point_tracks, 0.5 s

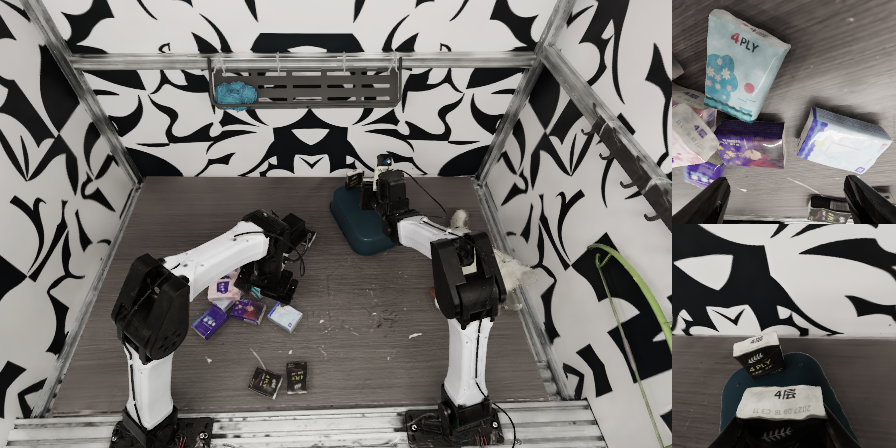R 98 -106 1015, -22 -45 86, 97 -3 23, 37. L -169 174 871, -18 66 73, 95 32 -5, 81. Camera 879, 2 -61 -79
0: (385.0, 203.7, 0.911)
1: (361.0, 186.5, 1.009)
2: (380.4, 186.3, 1.021)
10: (267.9, 268.1, 0.783)
11: (285.6, 303.2, 0.868)
12: (246.3, 289.5, 0.873)

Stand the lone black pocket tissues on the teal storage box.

0: (395.6, 208.2, 0.966)
1: (366.6, 182.7, 1.030)
2: (382.6, 177.6, 1.044)
10: (269.7, 292.9, 0.731)
11: (284.0, 330.3, 0.811)
12: (256.9, 302.0, 0.842)
